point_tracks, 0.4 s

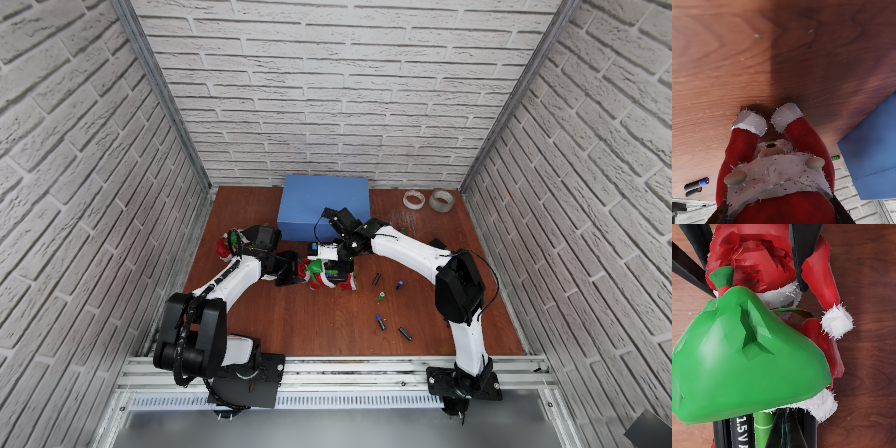R -17 136 884, -48 50 72, -3 -83 55, 3. L -112 157 878, 52 29 80, -8 -92 38, 49. Camera 886, 4 -61 -79
0: (349.6, 249.8, 0.797)
1: (330.8, 268.8, 0.878)
2: (330.6, 262.4, 0.890)
10: (275.5, 266.2, 0.781)
11: (301.1, 261.9, 0.891)
12: (301.7, 282.9, 0.865)

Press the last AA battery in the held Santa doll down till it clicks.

0: (347.5, 253.7, 0.825)
1: (330.9, 272.4, 0.907)
2: (330.7, 266.1, 0.920)
10: (275.1, 266.3, 0.782)
11: (301.0, 263.6, 0.889)
12: (301.4, 281.4, 0.867)
